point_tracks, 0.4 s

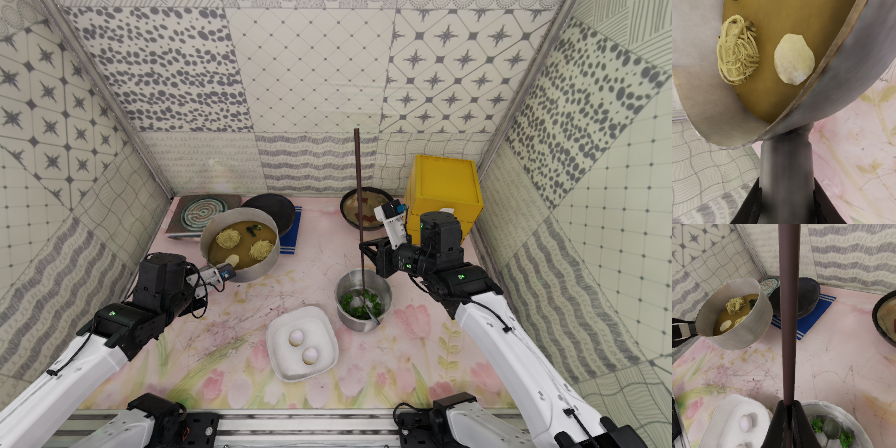R 67 52 643, -72 -15 68, 70 -26 67, 6. L -342 132 694, -12 -16 98, 36 91 19, 30. Camera 800, 1 -63 -78
0: (413.1, 259.6, 0.562)
1: (361.8, 248.8, 0.635)
2: (368.9, 245.2, 0.652)
10: (174.6, 298.3, 0.577)
11: (200.8, 287.0, 0.699)
12: (191.4, 269.0, 0.689)

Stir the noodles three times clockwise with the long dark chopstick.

0: (389.3, 244.3, 0.575)
1: (335.7, 233.2, 0.623)
2: (340.2, 228.7, 0.637)
10: (206.1, 302.4, 0.605)
11: (225.0, 279.4, 0.722)
12: (221.0, 273.0, 0.716)
